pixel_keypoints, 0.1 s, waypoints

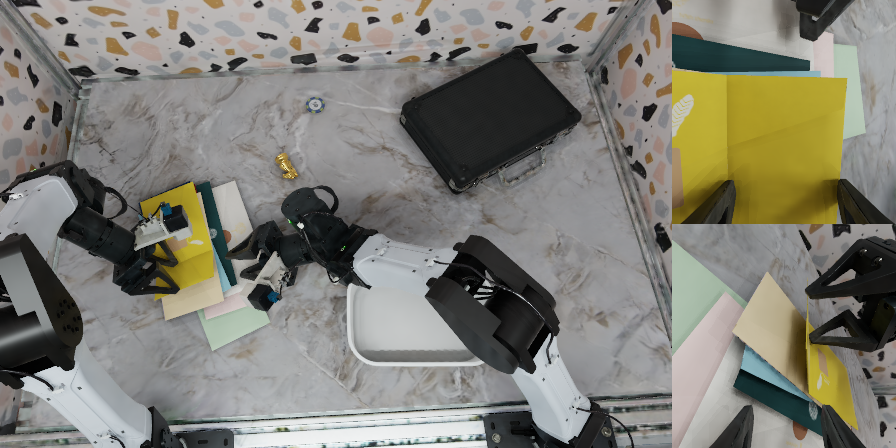R -168 70 808, -90 25 35, -41 -73 -54, 43. L -286 87 804, 58 51 63, 29 59 -75, 63. Camera 828, 0 -38 -93

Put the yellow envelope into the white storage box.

R464536500413576498396542502 L284527541338605533339564530
